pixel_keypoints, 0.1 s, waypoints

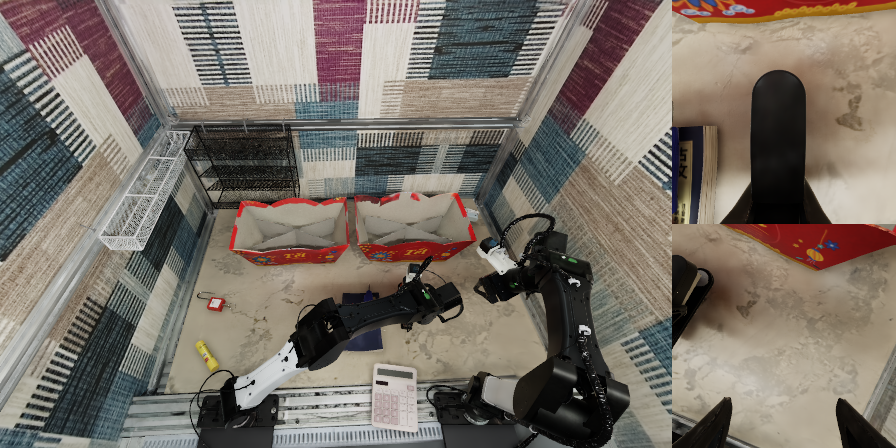R 415 162 781, -17 28 95, 90 -35 26, 77. L 218 238 887, 4 12 99, 100 7 -5, 26. Camera 903, -1 -64 -77

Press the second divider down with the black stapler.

R686581501637600500666577502 L572599445570591453557590453
